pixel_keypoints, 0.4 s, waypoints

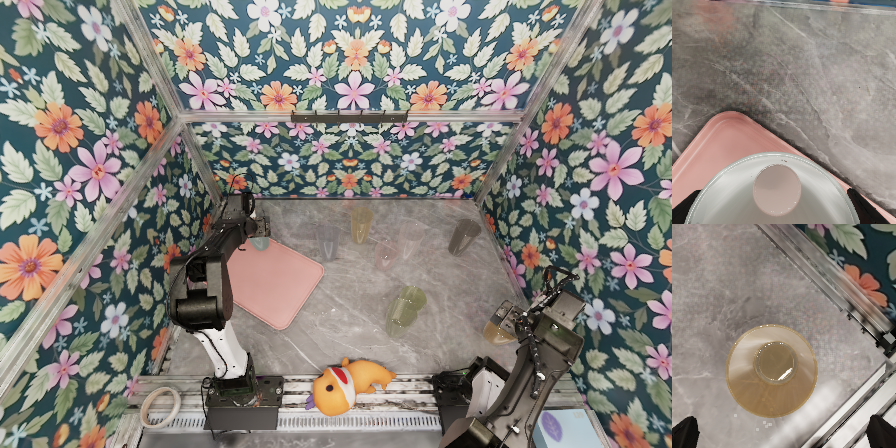R 479 271 719, 34 26 90, 74 53 -43, 93. L -283 10 966, -3 -1 100, 100 -7 3, 79. Camera 888, 0 -63 -78

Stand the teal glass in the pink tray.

R696660500 L411512519432509517407512516
